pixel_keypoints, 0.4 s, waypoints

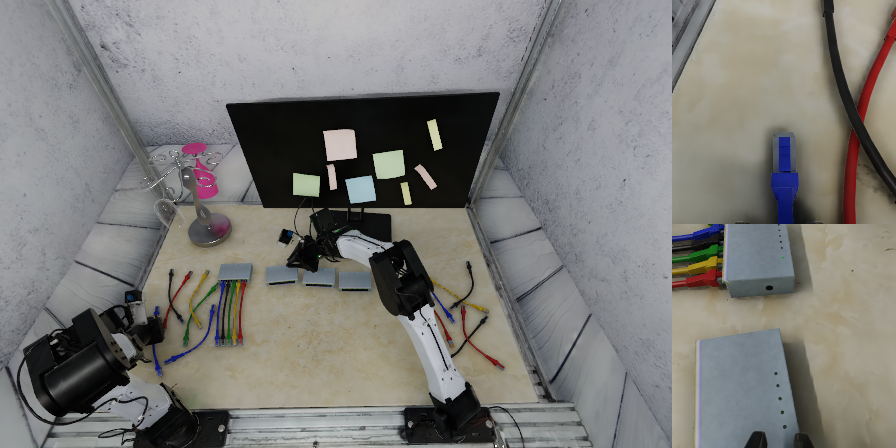R -139 119 1000, -78 38 50, 7 -73 67, 11. L -521 279 914, -17 -7 98, 97 -18 15, 23. Camera 877, -1 -67 -74

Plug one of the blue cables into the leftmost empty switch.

R484538499455561503456553497 L300672500322644498314646502
